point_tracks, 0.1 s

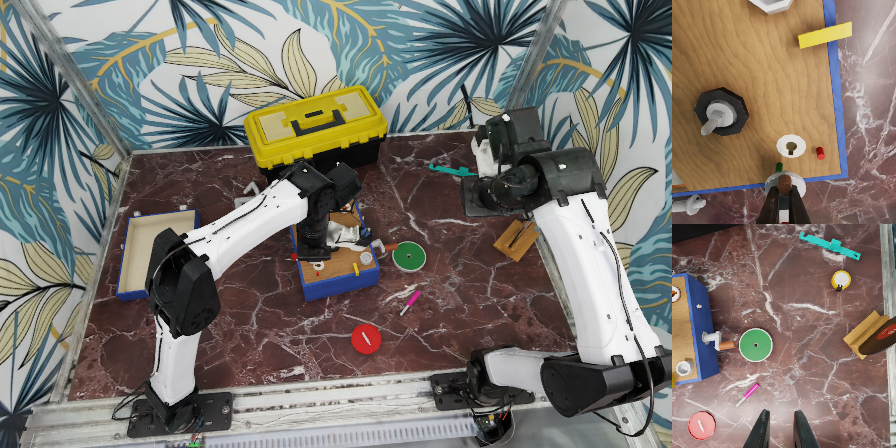R 253 -41 714, -3 7 100, 100 -6 3, 18. L -46 64 846, -2 50 86, 3 86 -50, 9. Camera 882, -1 -55 -84
0: (505.5, 191.1, 0.595)
1: (465.0, 202.1, 0.714)
2: (485.6, 200.9, 0.715)
10: (313.2, 226.0, 0.743)
11: (314.7, 260.0, 0.839)
12: (314.6, 247.8, 0.854)

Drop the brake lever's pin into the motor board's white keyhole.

0: (505.5, 191.1, 0.595)
1: (465.2, 202.0, 0.714)
2: (485.5, 200.8, 0.715)
10: (314.9, 227.4, 0.746)
11: (318.1, 260.3, 0.843)
12: (318.1, 252.0, 0.853)
